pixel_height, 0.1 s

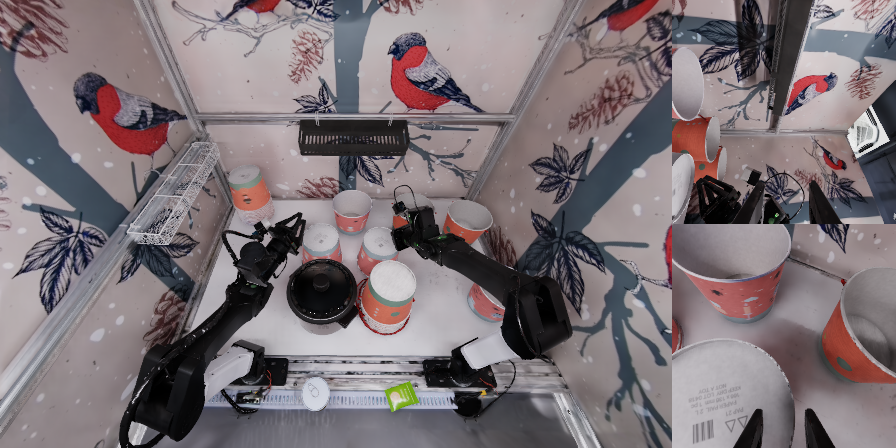R 213 681 552, -21 66 72, 92 -10 37, 26. L -107 538 485, 50 -17 85, -20 -98 -8, 27. Camera 849, 0 75 66, 100 0 0

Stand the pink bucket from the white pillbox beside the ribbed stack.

R395235150501499499501 L300220311500500500501
